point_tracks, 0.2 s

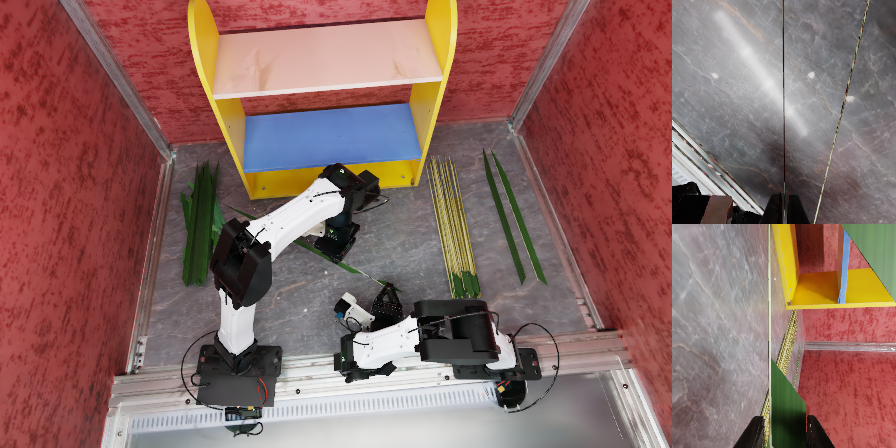R 125 161 915, 21 -74 64, 11 -63 -77, 21. L 1 82 908, -3 67 74, 50 -63 59, 2. Camera 968, -2 -48 -88
0: (381.3, 337.4, 0.838)
1: (386.1, 295.1, 0.930)
2: (389.7, 286.6, 0.899)
10: (338.4, 225.0, 0.819)
11: (338.7, 255.3, 0.915)
12: (334.1, 261.7, 0.902)

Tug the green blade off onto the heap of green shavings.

0: (394.6, 338.0, 0.841)
1: (397.5, 295.2, 0.931)
2: (401.7, 291.5, 0.917)
10: (320.3, 225.6, 0.809)
11: (318.1, 252.6, 0.910)
12: (313.7, 258.5, 0.898)
